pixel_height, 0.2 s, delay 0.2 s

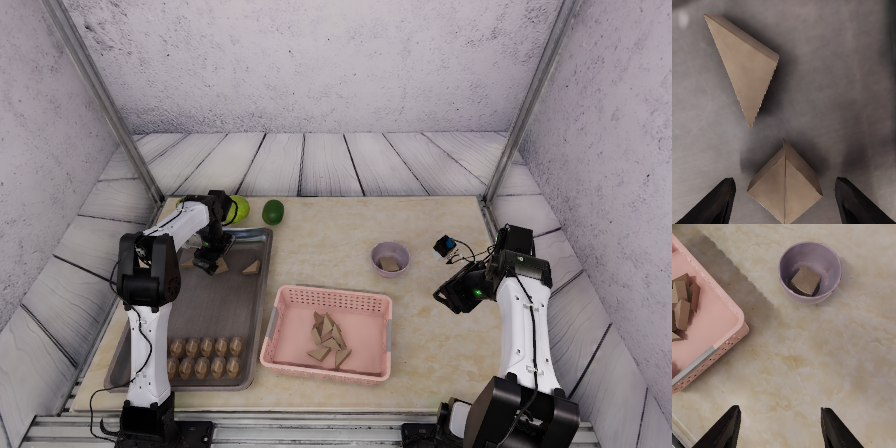R 238 697 429, -36 82 44, 78 1 63, 54. L -367 859 628, -16 99 4, 29 1 96, 68. Camera 887, -1 74 67, 100 2 0

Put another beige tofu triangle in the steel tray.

R447289191500500500501 L219259069495526498501
